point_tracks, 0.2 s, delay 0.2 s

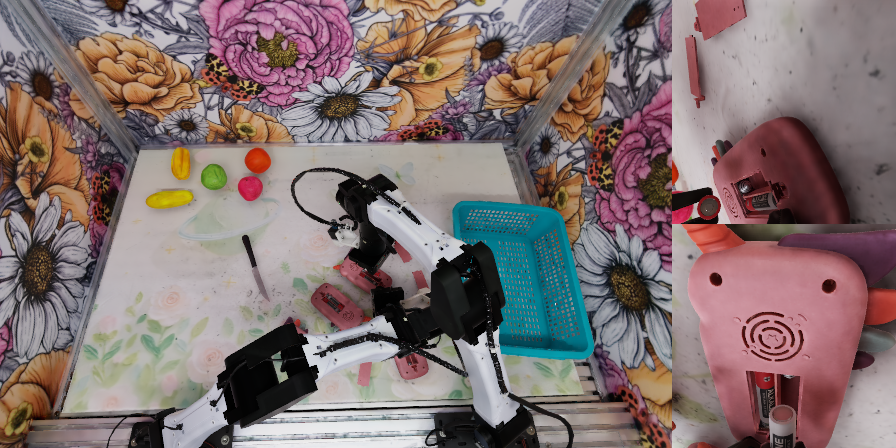R 86 105 842, 7 66 74, 58 -64 51, 9. L 104 156 839, -12 -35 93, 11 92 36, 0. Camera 843, 1 -48 -88
0: (372.7, 236.2, 0.753)
1: (369.3, 273.1, 0.835)
2: (375.9, 264.4, 0.850)
10: (394.1, 321.5, 0.727)
11: (380.6, 294.1, 0.842)
12: (380.1, 286.8, 0.835)

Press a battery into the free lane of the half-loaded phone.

0: (372.0, 239.2, 0.765)
1: (369.8, 274.1, 0.849)
2: (374.3, 268.2, 0.859)
10: (391.6, 324.3, 0.741)
11: (377.4, 299.1, 0.857)
12: (377.1, 291.7, 0.851)
